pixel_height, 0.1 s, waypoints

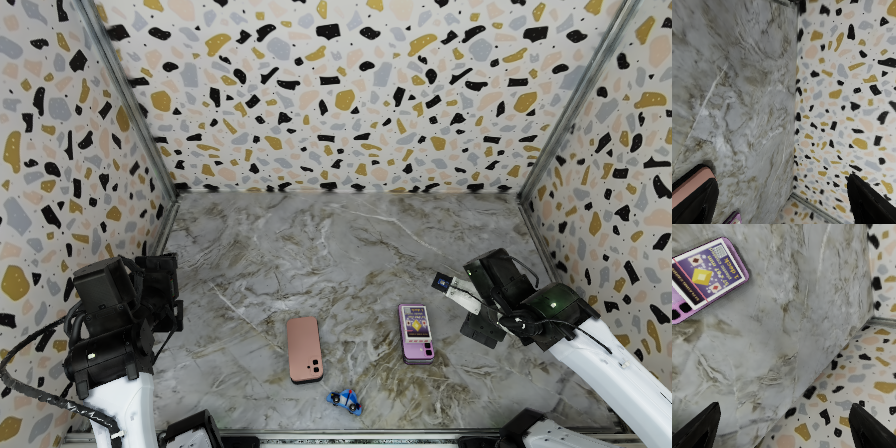R 306 667 368, 14 82 56, 42 -56 71, 91. L -292 596 371, 0 57 82, -1 -82 57, 88. Camera 889, 1 76 65, 100 -1 0

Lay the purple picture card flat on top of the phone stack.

R501294257519464483501 L174281293500500500501
